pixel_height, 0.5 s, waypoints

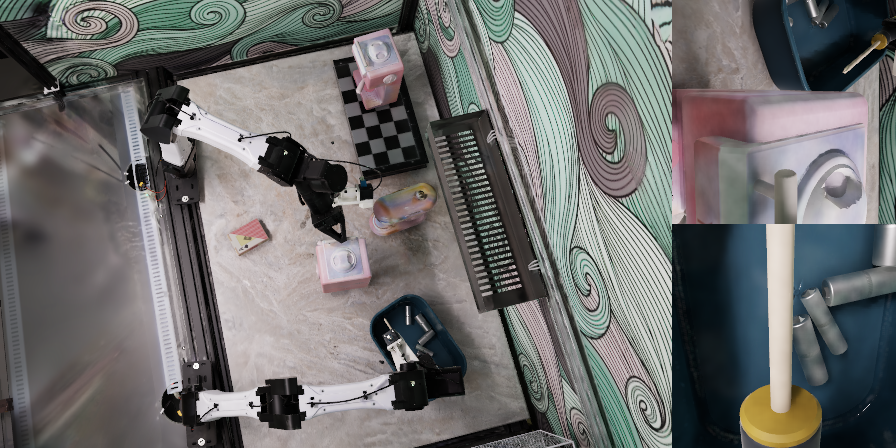R 192 1317 -31, 20 97 15, 82 -25 52, 25. L 12 1210 265, 45 66 -61, 12 -72 -69, 10. Camera 1417, 0 97 24, 100 0 0

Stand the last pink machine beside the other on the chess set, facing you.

R416369042484502506475 L342238203500500500490
